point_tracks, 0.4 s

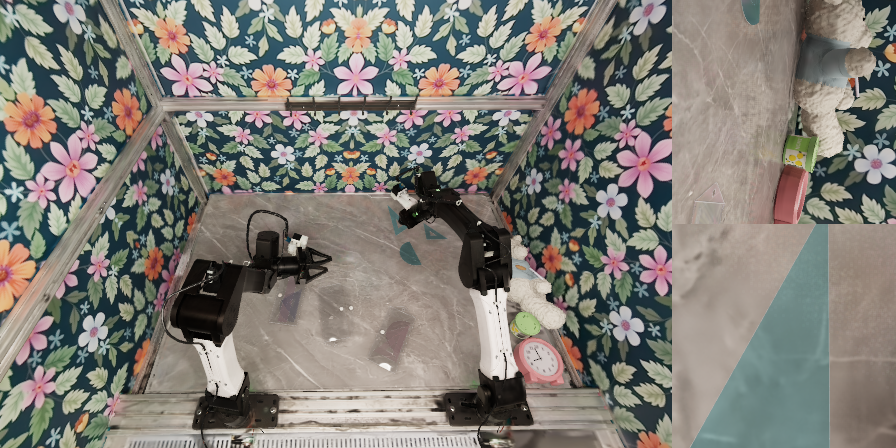R 238 -14 1093, -29 25 92, 80 -47 38, 17. L -30 119 909, 95 -1 32, 23 -69 -69, 51. Camera 902, -1 -62 -78
0: (421.6, 210.4, 0.982)
1: (399.4, 222.6, 1.086)
2: (406.8, 217.7, 1.100)
10: (285.0, 266.6, 0.870)
11: (328.3, 257.0, 0.884)
12: (323.3, 271.4, 0.934)

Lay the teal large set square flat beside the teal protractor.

0: (417.3, 215.4, 1.012)
1: (398.0, 227.4, 1.118)
2: (404.7, 223.5, 1.129)
10: (294.7, 267.6, 0.892)
11: (335.9, 256.2, 0.875)
12: (335.9, 269.7, 0.929)
